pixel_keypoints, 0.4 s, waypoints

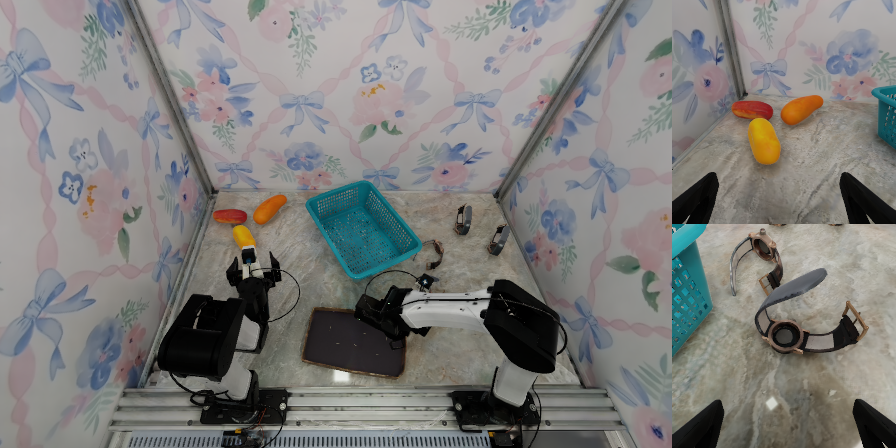R 223 227 866, 47 -7 88, 78 50 -38, 93. L -237 100 873, -24 -68 69, 97 -15 19, 93. Camera 871, 2 -63 -77

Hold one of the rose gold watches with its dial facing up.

R565640526562601521595635519
